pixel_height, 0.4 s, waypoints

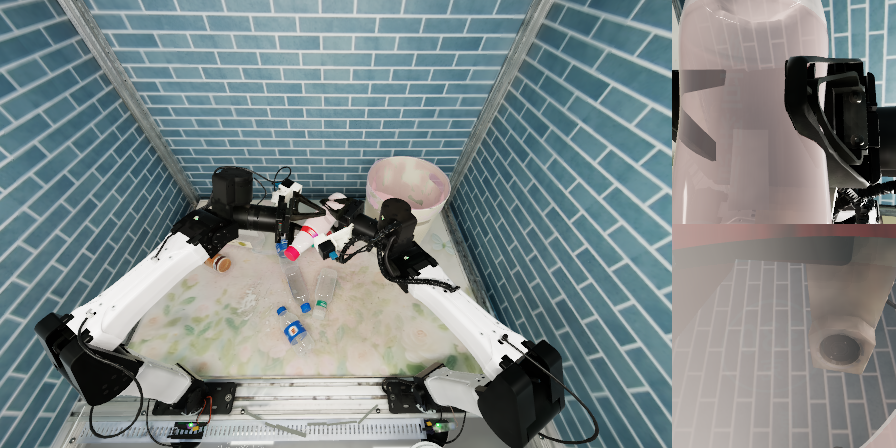R -22 434 407, -83 3 56, -2 -100 2, 43. L -40 421 348, 98 21 4, 21 -97 -11, 94. Camera 797, 1 77 64, 100 -1 0

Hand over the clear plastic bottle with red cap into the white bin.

R352212369497507499482 L317223375502498501501
